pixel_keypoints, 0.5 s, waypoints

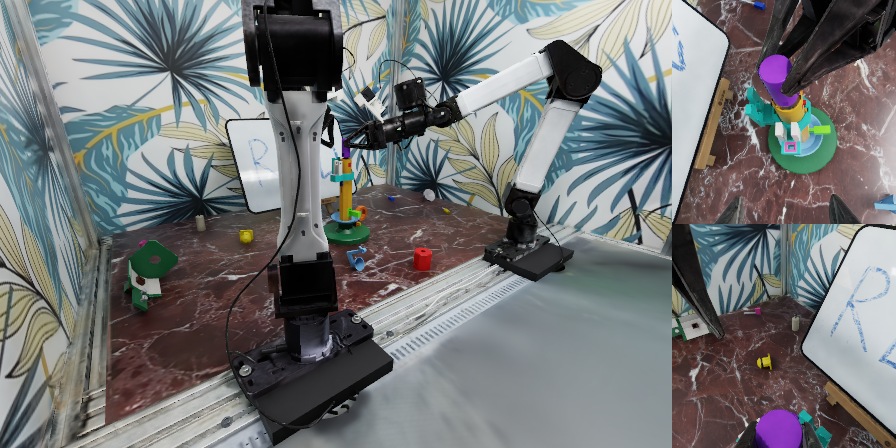R 32 -210 773, -96 25 11, 1 -37 93, 23. L -31 -197 703, 41 44 80, 71 39 -58, 46. Camera 349, 0 -93 -36

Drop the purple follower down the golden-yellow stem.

R557368510512389514512387504 L461316500498381497477371503
